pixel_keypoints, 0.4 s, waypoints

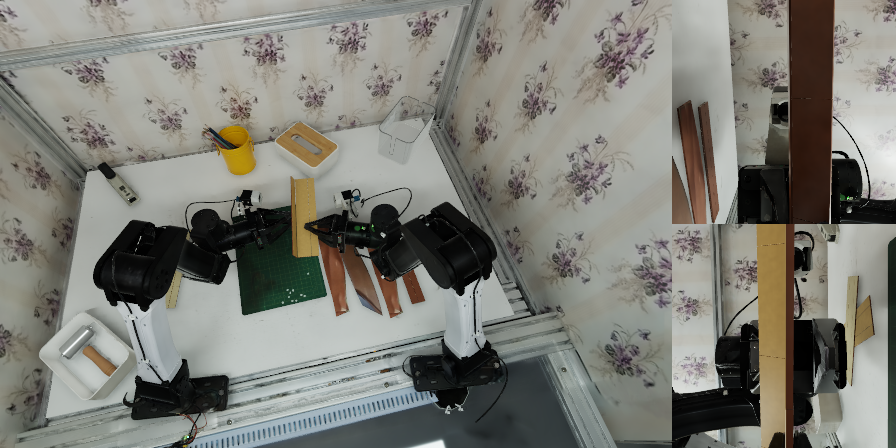R -62 9 852, -99 -13 11, 3 52 85, 2. L -119 -11 871, 94 -31 17, -1 -51 -86, 28. Camera 877, -1 -51 -86

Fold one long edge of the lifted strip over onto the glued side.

R524515500474503504475507496 L407516498453486498456501498
